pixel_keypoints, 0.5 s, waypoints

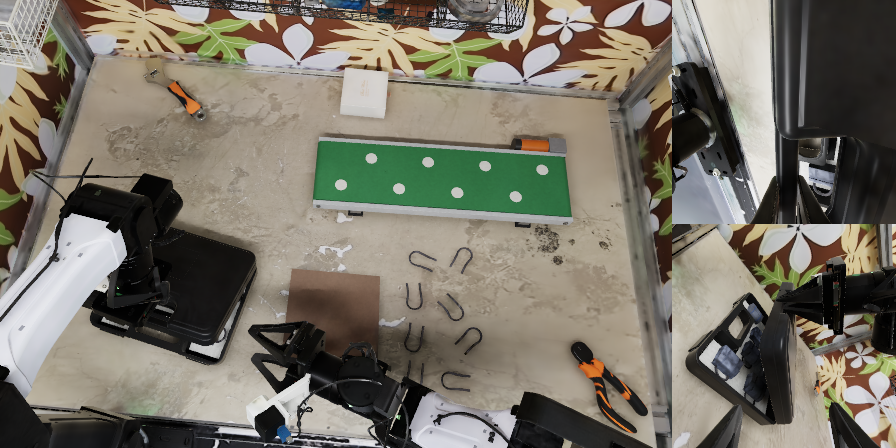R -109 176 720, -90 -30 30, 6 -79 -61, 62. L -293 137 748, -20 61 76, 28 -71 65, 14. Camera 875, 1 -37 -93

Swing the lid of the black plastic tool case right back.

R499731500425707498424655502 L297556490310613488299637491
